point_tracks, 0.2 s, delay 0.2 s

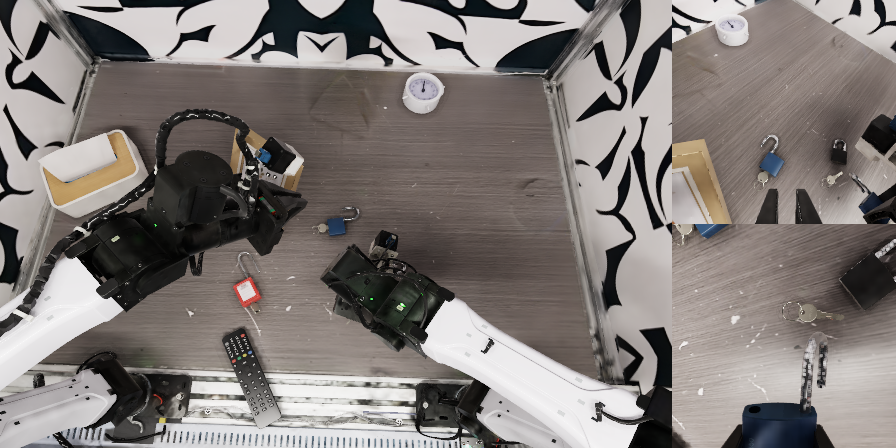R 38 132 682, -18 12 98, 93 33 13, 38. L -60 -33 578, 67 -24 70, 64 68 -37, 13. Camera 777, 1 -34 -94
0: (376.6, 304.8, 0.565)
1: (342.2, 293.8, 0.678)
2: (372.5, 303.9, 0.686)
10: (226.2, 221.1, 0.494)
11: (302.4, 209.3, 0.572)
12: (289.4, 195.0, 0.584)

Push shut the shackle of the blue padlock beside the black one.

0: (385.0, 294.5, 0.557)
1: (344.9, 281.8, 0.664)
2: (355.3, 282.7, 0.672)
10: (230.8, 220.6, 0.492)
11: (306.8, 208.3, 0.569)
12: (294.0, 194.5, 0.581)
